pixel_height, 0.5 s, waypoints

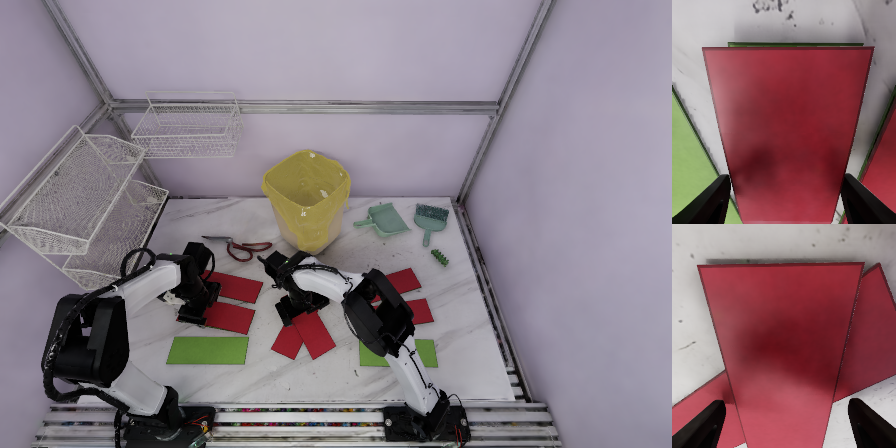R -83 883 378, 2 100 -2, 86 -1 51, 88. L -360 872 380, -1 100 -1, 18 1 98, 73. Camera 905, 1 78 63, 100 -1 0

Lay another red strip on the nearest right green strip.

R304314015502500502501 L209312019500501499495
